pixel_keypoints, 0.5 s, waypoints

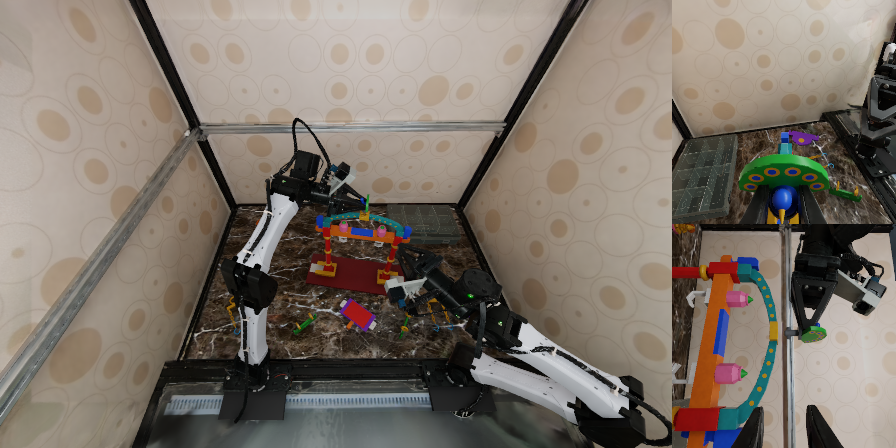R 168 70 623, -60 -62 51, 1 -64 -77, 26. L 70 -57 680, 97 23 3, -16 78 -60, 17. Camera 897, 0 -65 -76

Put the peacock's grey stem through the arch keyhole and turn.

R604593500564547496567534505 L484456509525475516526466504
